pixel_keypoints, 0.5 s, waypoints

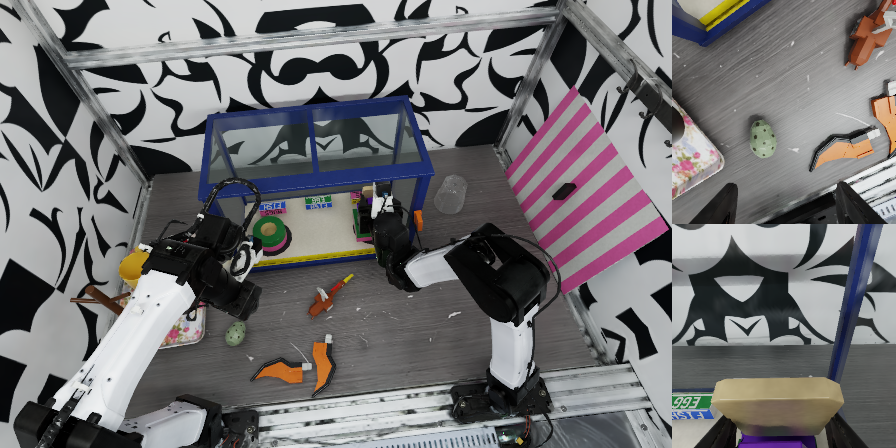R 96 -67 932, -11 -74 66, 99 -11 4, 57. L -195 156 755, 11 41 90, 91 33 -26, 61. Camera 889, -3 -56 -83

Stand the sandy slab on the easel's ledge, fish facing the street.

R547517501530466503544463501 L382591500421625501389604499
